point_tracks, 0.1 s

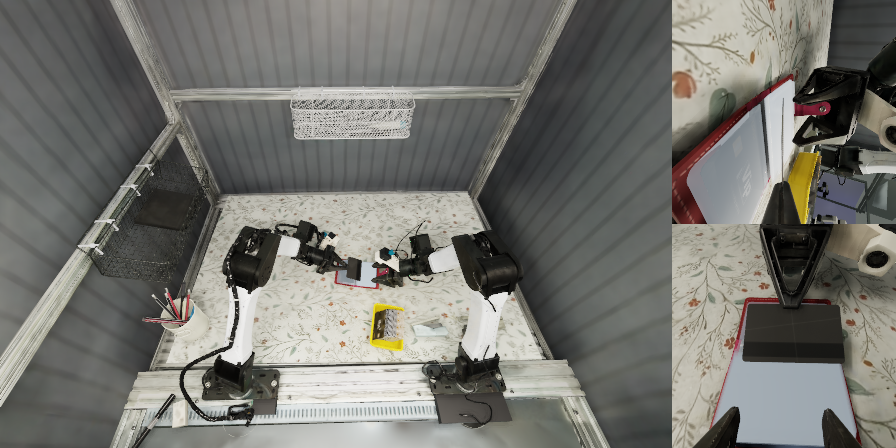R 140 172 963, -87 23 43, 12 -76 64, 52. L 31 150 966, 93 34 16, 34 -56 -76, 0. Camera 876, -1 -64 -77
0: (409.4, 267.6, 0.911)
1: (375.4, 282.2, 0.940)
2: (375.9, 264.2, 0.986)
10: (312.9, 255.5, 0.946)
11: (345.9, 265.2, 0.958)
12: (343.8, 267.7, 0.973)

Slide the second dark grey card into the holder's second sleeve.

0: (409.7, 269.2, 0.915)
1: (376.3, 284.0, 0.948)
2: (377.1, 266.3, 0.994)
10: (313.2, 256.6, 0.948)
11: (346.0, 266.7, 0.959)
12: (344.0, 269.3, 0.974)
